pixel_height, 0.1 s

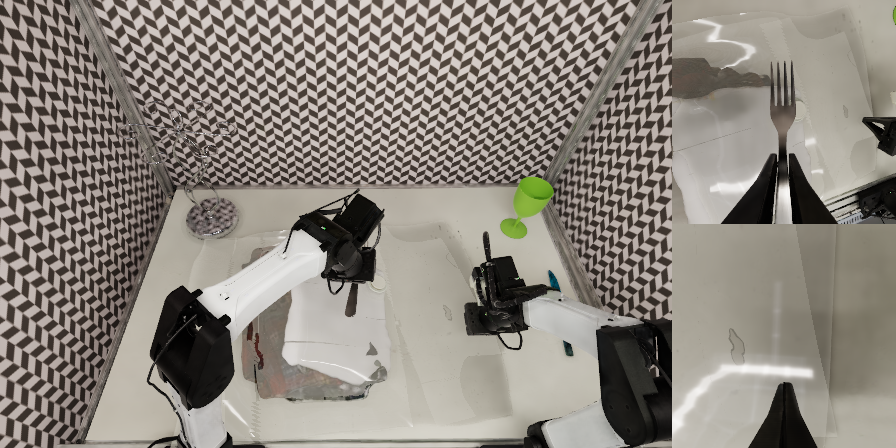R 321 858 393, -7 96 27, 100 6 4, 0. L 40 707 440, 23 92 33, 97 -18 -18, 11. Camera 878, 0 78 63, 100 0 0

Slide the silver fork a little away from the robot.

R483329018497503493500 L357272171500500500489
